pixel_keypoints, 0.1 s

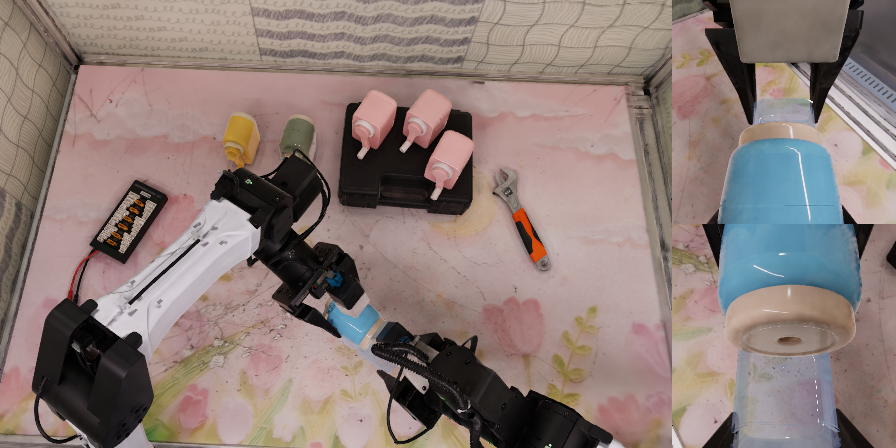R 85 189 746, -54 -15 83, 62 -74 27, 54. L 14 122 738, 64 68 36, -62 74 -27, 56. Camera 911, 0 -35 -94

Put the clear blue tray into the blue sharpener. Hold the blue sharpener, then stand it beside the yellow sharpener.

R618747502548708508561679493 L452547500502647508518617493
